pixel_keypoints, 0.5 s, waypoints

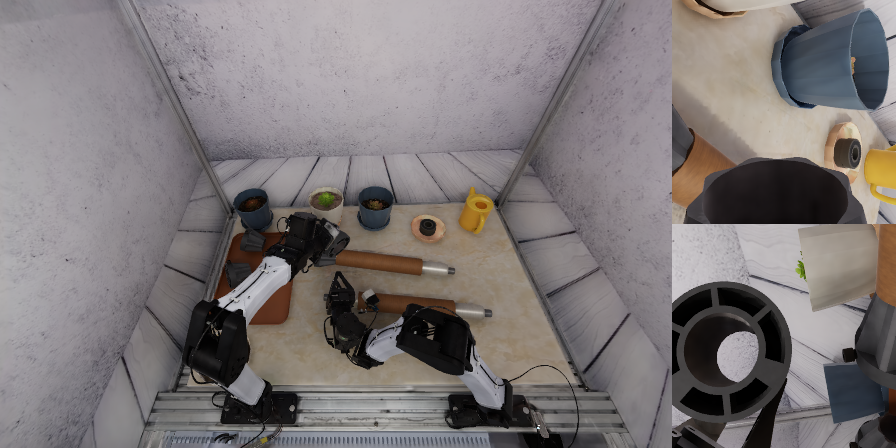R 4 169 875, -12 -79 60, -18 62 77, 45. L -25 42 915, 42 -17 89, 53 -75 -39, 81. Camera 924, -5 -65 -76

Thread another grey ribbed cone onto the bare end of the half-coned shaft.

R508610542504550543501563534 L473533500499505504485534496
